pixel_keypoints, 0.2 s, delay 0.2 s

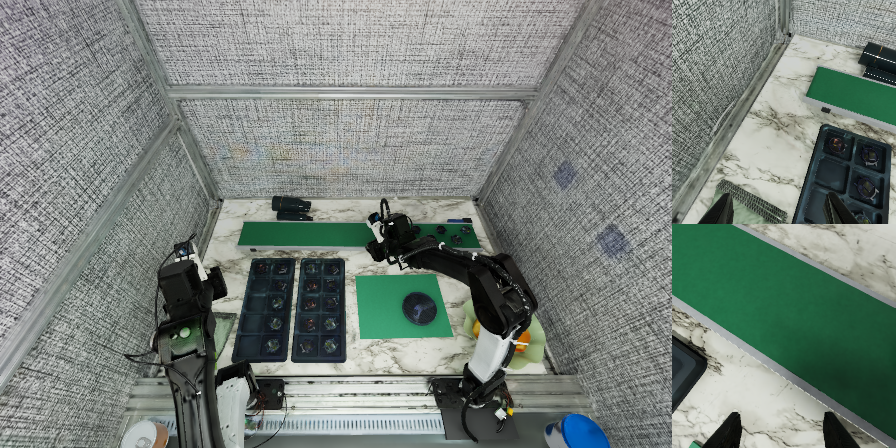R 132 74 970, -37 2 93, 85 -40 35, 48. L -330 128 696, -33 -25 91, 92 -29 25, 52. Camera 885, 1 -64 -77

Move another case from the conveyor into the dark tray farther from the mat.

R571508557547502561566496549 L363611500385568502352584499
